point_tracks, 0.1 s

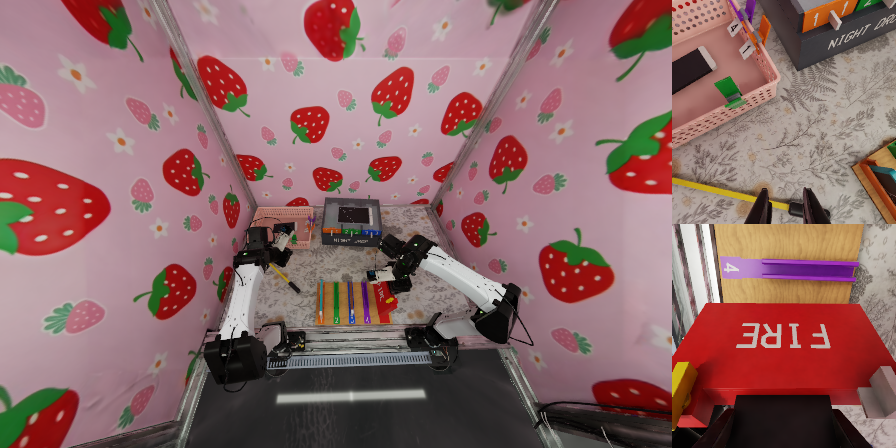R 221 238 734, -7 69 72, -4 -72 69, 60. L -201 117 787, 30 5 95, 88 37 -30, 22. Camera 893, 0 -63 -77
0: (402.7, 269.0, 0.647)
1: (395.2, 294.9, 0.706)
2: (390.3, 275.5, 0.761)
10: (269.7, 255.2, 0.672)
11: (292.0, 254.2, 0.780)
12: (283.9, 250.0, 0.793)

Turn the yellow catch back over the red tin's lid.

0: (401.1, 269.2, 0.661)
1: (396.3, 289.5, 0.734)
2: (394.0, 280.2, 0.761)
